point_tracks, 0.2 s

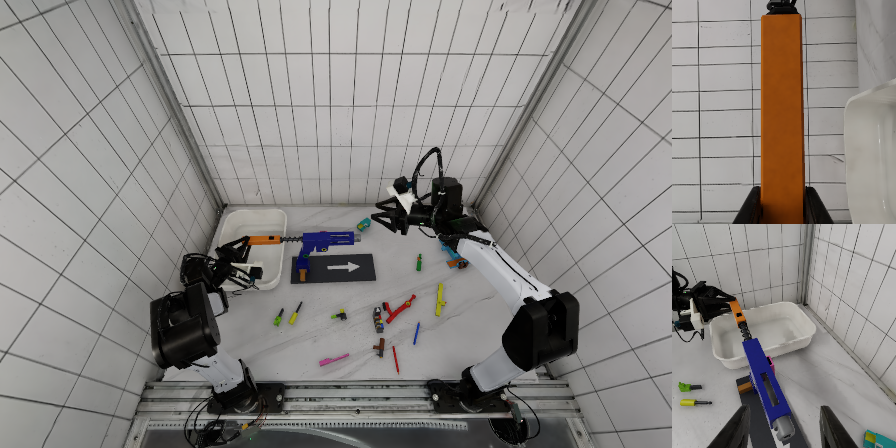R 118 -35 763, -89 -11 44, 38 -70 60, 42. L -284 59 867, 47 -67 58, -1 65 76, 22. Camera 893, 0 -65 -76
0: (422.3, 215.6, 0.710)
1: (374.9, 219.0, 0.744)
2: (381.2, 204.1, 0.781)
10: (219.9, 271.5, 0.797)
11: (248.3, 246.3, 0.883)
12: (245.2, 238.4, 0.851)

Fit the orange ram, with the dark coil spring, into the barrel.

0: (422.3, 215.6, 0.710)
1: (374.9, 219.0, 0.744)
2: (381.3, 204.1, 0.781)
10: (221.6, 272.3, 0.798)
11: (248.9, 244.9, 0.874)
12: (247.5, 241.2, 0.859)
